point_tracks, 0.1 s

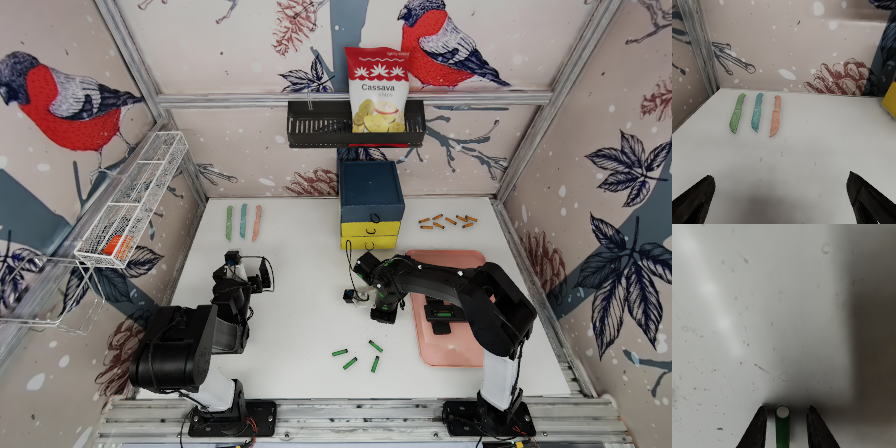R 135 267 902, 2 63 77, 26 -75 61, 30. L -260 113 897, -6 -64 77, 100 -7 2, 95. Camera 880, -1 -64 -77
0: (387.0, 296.9, 0.809)
1: (381.0, 323.8, 0.886)
2: (383.9, 307.7, 0.917)
10: (238.9, 296.8, 0.805)
11: (266.2, 261.5, 0.899)
12: (226.4, 264.5, 0.896)

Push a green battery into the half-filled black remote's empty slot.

0: (387.7, 298.1, 0.810)
1: (381.9, 325.4, 0.886)
2: (384.8, 309.2, 0.917)
